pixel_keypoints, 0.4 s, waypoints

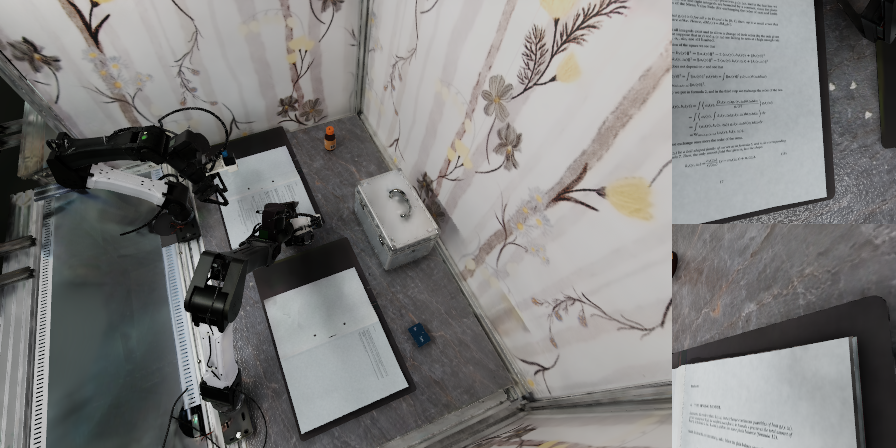R -121 -21 1123, 35 -36 86, 23 93 30, 95. L -342 -86 1039, 54 55 64, 29 59 -75, 74. Camera 1012, 0 -50 -86

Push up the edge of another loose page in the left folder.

R446513499458464495469516500 L357418487393466482389443491
